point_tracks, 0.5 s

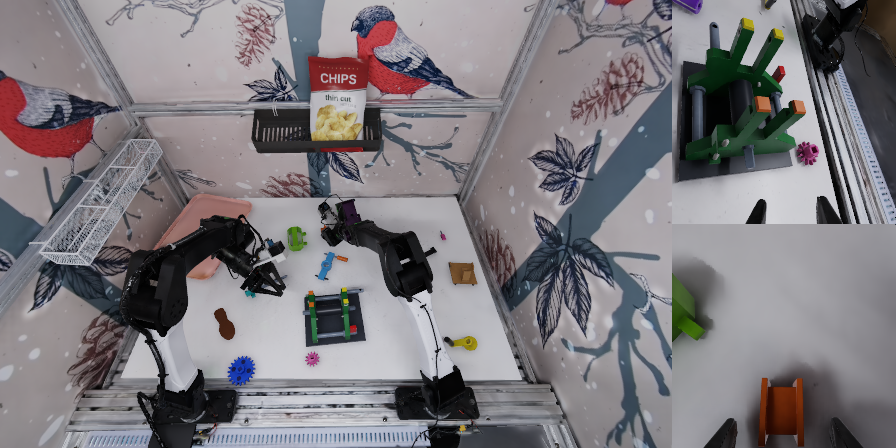R -28 30 1094, -48 5 88, 72 -54 43, 47. L -154 177 797, 79 60 12, -13 35 -93, 28. Camera 881, -1 -64 -77
0: (344.7, 231.2, 0.989)
1: (321.9, 237.2, 1.080)
2: (335.0, 227.3, 1.108)
10: (243.2, 263.3, 0.783)
11: (276.8, 294.0, 0.775)
12: (282.2, 284.3, 0.819)

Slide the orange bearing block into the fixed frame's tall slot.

0: (342.9, 231.5, 0.998)
1: (320.4, 237.3, 1.089)
2: (333.7, 227.7, 1.118)
10: (243.2, 263.2, 0.783)
11: (276.9, 294.0, 0.775)
12: (282.2, 284.2, 0.819)
